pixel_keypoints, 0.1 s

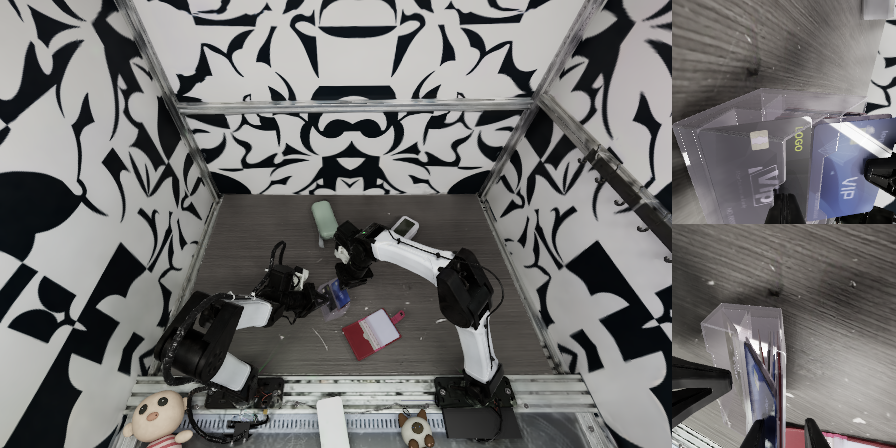R 30 193 886, -28 67 69, 89 -8 44, 22. L -35 239 895, 78 15 61, 54 -66 -53, 0. Camera 896, 0 -62 -78

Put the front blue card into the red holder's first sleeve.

R522559498506594501514591495 L456616500490613503486617502
